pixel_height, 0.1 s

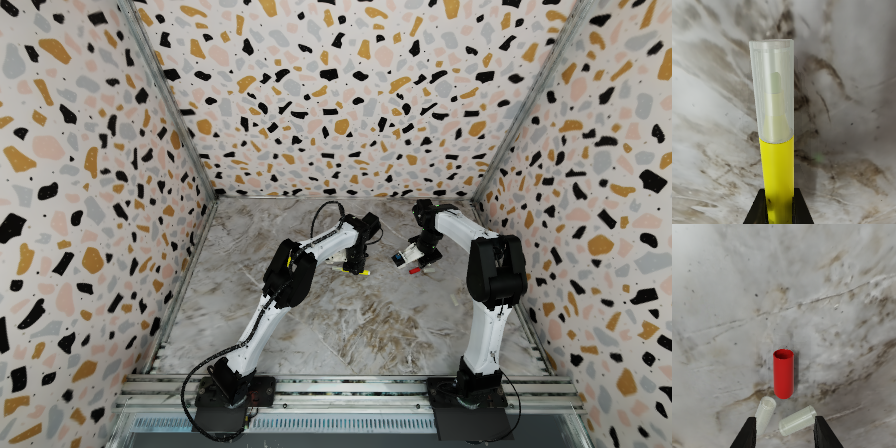R 294 812 515, 0 100 0, -39 0 92, 34. L 80 844 501, 10 100 2, 20 -4 98, 14. Camera 875, 1 77 64, 100 -1 0

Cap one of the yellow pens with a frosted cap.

R419262063500500500501 L350274017498501511486
